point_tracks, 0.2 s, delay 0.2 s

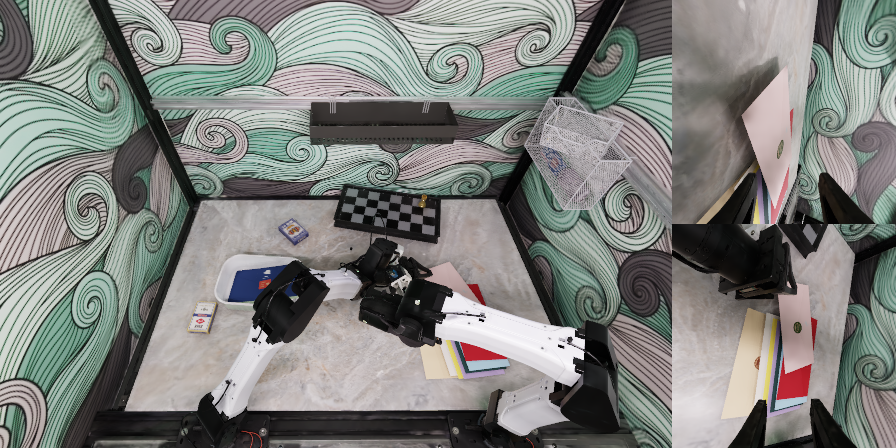R 206 190 742, 39 4 92, 78 -55 -30, 33. L 248 154 945, 92 14 37, 36 -66 -66, 48. Camera 884, 0 -65 -76
0: (419.7, 321.0, 0.632)
1: (417.9, 314.4, 0.750)
2: (438.3, 303.2, 0.734)
10: (386.8, 274.8, 0.901)
11: (429.6, 271.4, 0.923)
12: (416.9, 284.5, 0.967)

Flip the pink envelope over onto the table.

0: (419.7, 321.0, 0.632)
1: (417.8, 314.4, 0.750)
2: (438.4, 303.1, 0.734)
10: (386.6, 275.6, 0.901)
11: (429.5, 272.9, 0.923)
12: (416.6, 285.8, 0.967)
